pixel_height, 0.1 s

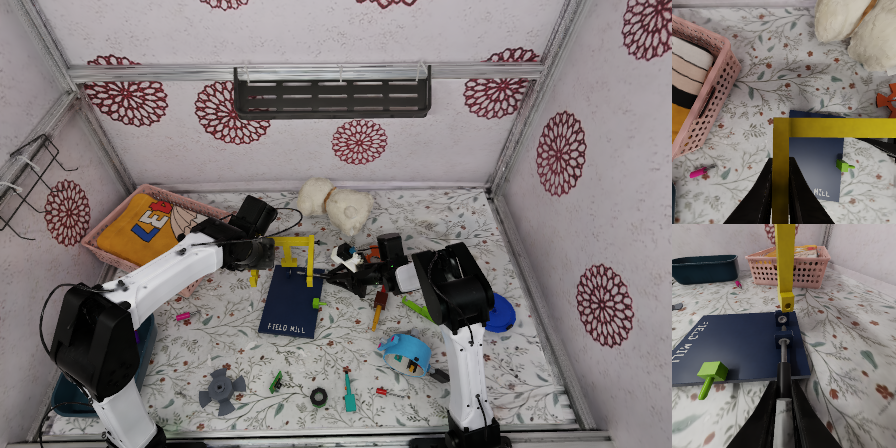R -12 868 551, -91 38 16, 18 2 98, 14. L -187 745 529, 0 87 50, 100 0 0, 12. Camera 900, 0 76 65, 100 0 0

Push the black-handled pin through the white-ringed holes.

R335275031503503498497 L258257156500500500488
